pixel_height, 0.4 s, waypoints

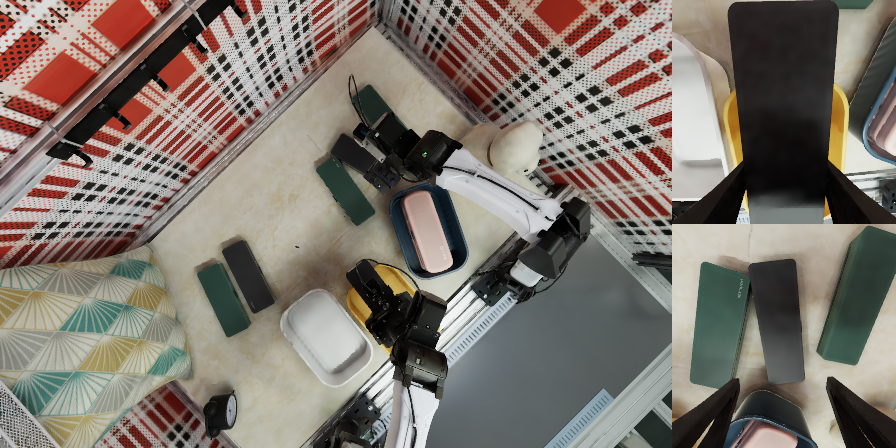R 118 779 176, -17 97 17, 61 -3 79, 86. L 122 766 -179, -13 98 17, 81 1 59, 68. Camera 882, 0 100 3, 100 0 0

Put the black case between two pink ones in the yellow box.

R376162083499488503501 L403324105506491501485
